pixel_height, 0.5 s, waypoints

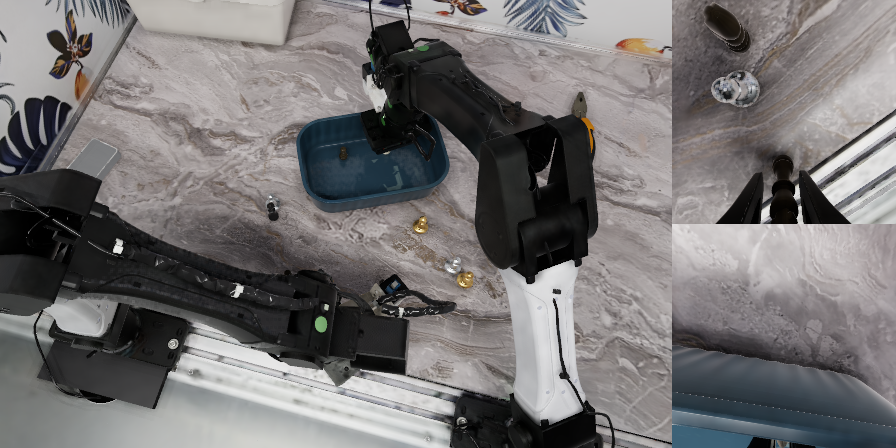R 86 697 462, -8 98 20, 94 0 35, 10. L 8 689 118, 18 97 15, 61 1 -79, 29. Camera 722, -1 92 40, 100 1 0

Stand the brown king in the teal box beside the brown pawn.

R387141032501501500513 L344339043499499499471
